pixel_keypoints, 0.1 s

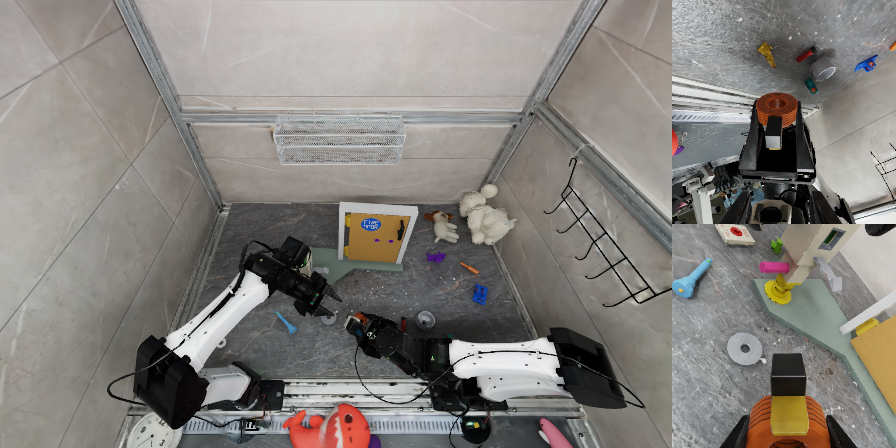R 70 278 767, -56 -21 80, 49 -87 11, 44. L -6 215 714, 74 53 41, 53 -84 13, 34. Camera 901, 0 -64 -77

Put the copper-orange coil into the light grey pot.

R555680492522646491526637484 L465593510505610509495633511
